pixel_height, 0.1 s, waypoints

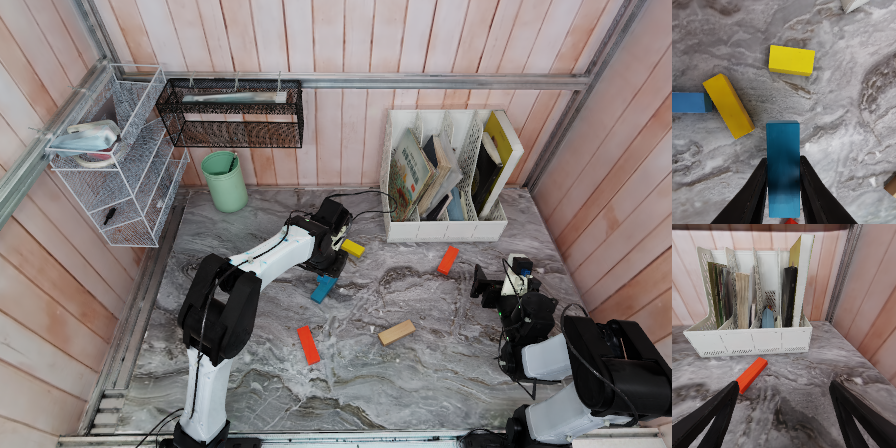R 389 766 485, 6 15 99, 100 0 -6, 90. L -12 815 526, 16 94 30, 90 -1 -44, 29. Camera 886, 0 77 63, 100 0 0

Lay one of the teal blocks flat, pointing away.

R499270120 L366280071504457500490
